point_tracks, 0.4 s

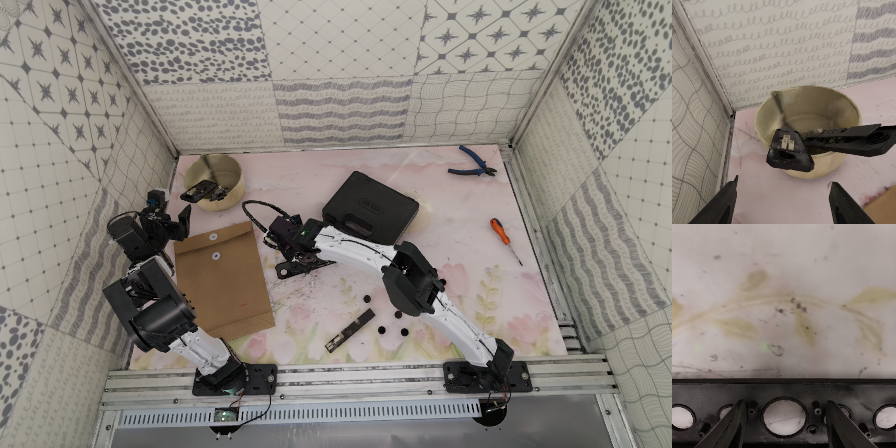R -81 103 1055, -6 25 97, 95 -29 13, 55. L -428 -45 993, 12 -70 71, 98 19 3, 64. Camera 977, -2 -51 -86
0: (306.8, 252.8, 0.939)
1: (294.8, 264.3, 1.050)
2: (320.1, 256.2, 1.060)
10: (155.3, 240.0, 0.908)
11: (191.4, 210.3, 0.994)
12: (160.4, 204.4, 0.992)

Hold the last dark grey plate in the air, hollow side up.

0: (306.6, 252.9, 0.939)
1: (296.2, 263.8, 1.051)
2: (318.3, 256.7, 1.060)
10: (155.3, 240.0, 0.908)
11: (191.6, 210.4, 0.994)
12: (160.4, 204.4, 0.992)
